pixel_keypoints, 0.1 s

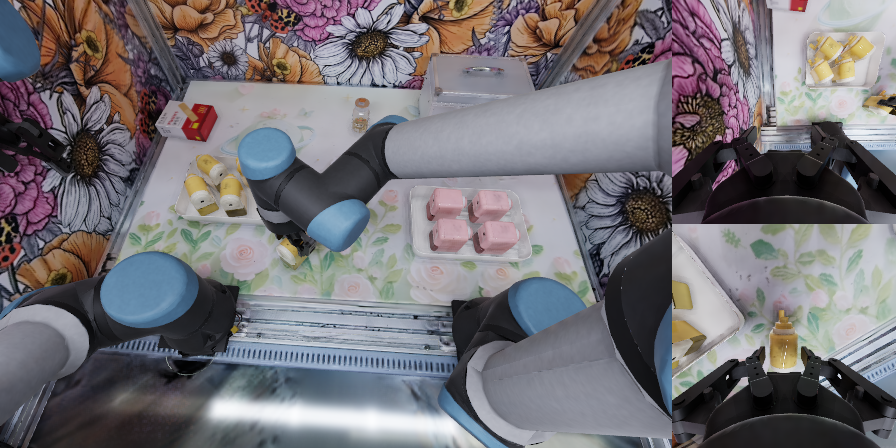R -96 39 668, -1 47 88, 79 55 -28, 56. L -476 -89 497, -1 47 88, 100 6 -3, 85. Camera 689, 0 -47 -88

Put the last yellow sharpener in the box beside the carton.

R449488507443513507471545504 L134327500237420500172414500
